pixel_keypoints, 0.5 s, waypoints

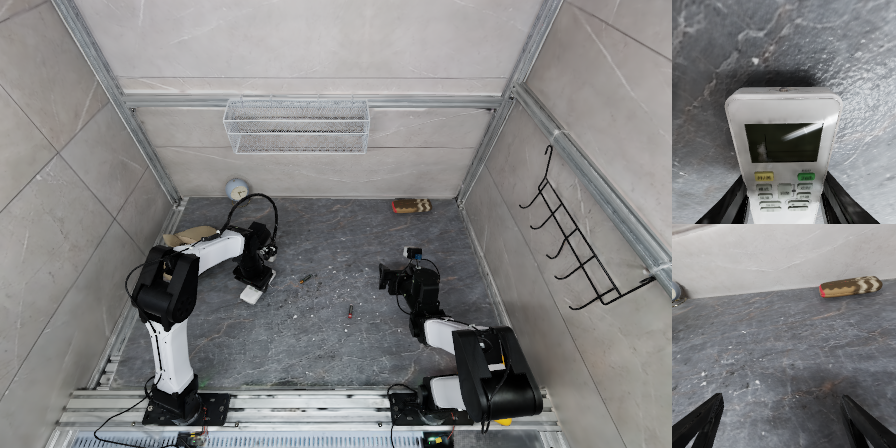R 184 132 915, -21 -46 86, 97 1 24, 96. L -254 198 969, -2 67 74, 90 33 -28, 53. Camera 893, 1 -64 -77

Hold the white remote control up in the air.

R565624452524574388542589462 L409545413431577433418561440
